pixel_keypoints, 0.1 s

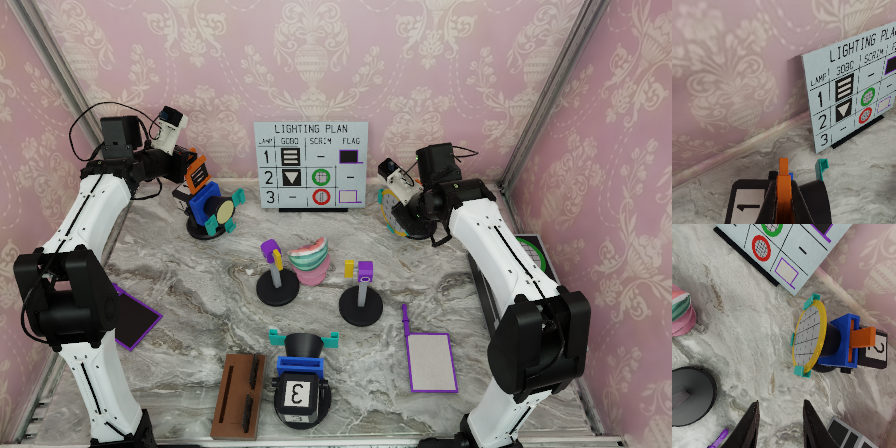R 147 -26 867, -21 7 97, 75 -63 21, 31. L -333 -157 923, 38 -30 87, 89 39 -25, 8. Camera 879, 1 -63 -77

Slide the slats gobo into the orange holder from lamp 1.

R600469547563483537578468539 L316414504360404504353399503
